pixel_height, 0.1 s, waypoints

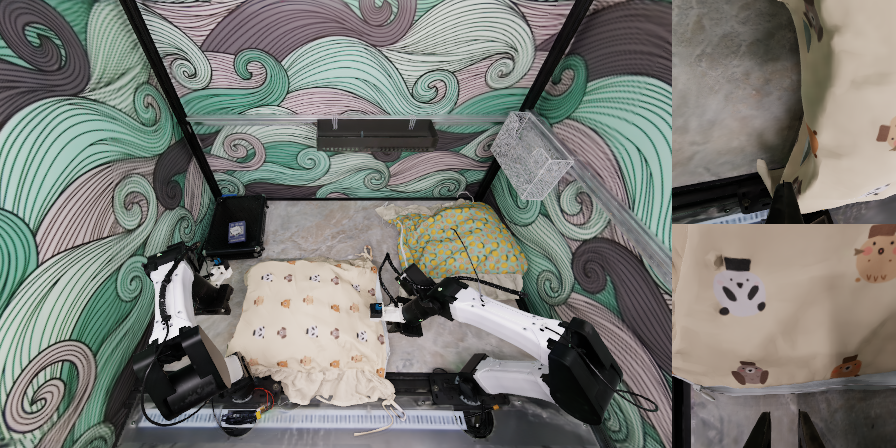R 152 793 298, -43 90 0, 0 1 100, 19. L -306 720 316, 23 97 2, 97 -23 -2, 0. Camera 866, -1 75 66, 100 1 0

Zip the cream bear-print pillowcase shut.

R391330072501500500509 L236306165495498496500
